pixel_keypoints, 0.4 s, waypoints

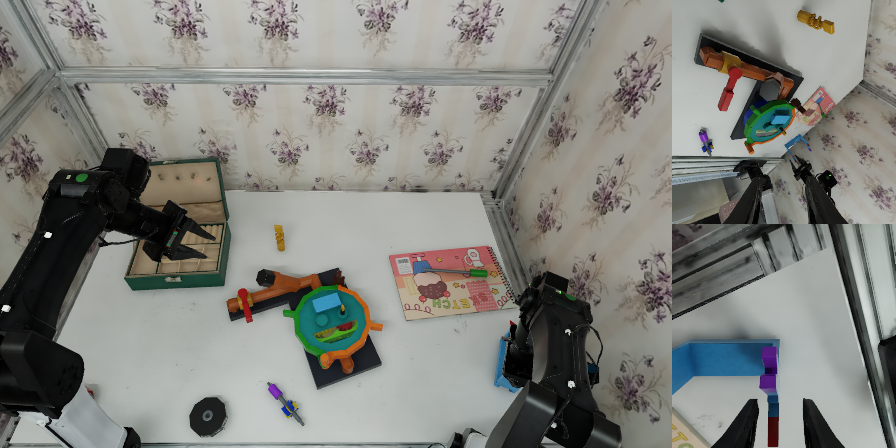R 356 294 771, 13 70 70, -39 69 -61, 32. L -253 41 751, 61 36 71, 46 -89 5, 31. Camera 867, 2 -65 -76

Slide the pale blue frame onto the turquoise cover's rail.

R689688535678710534675750531 L309498500374516500363547500
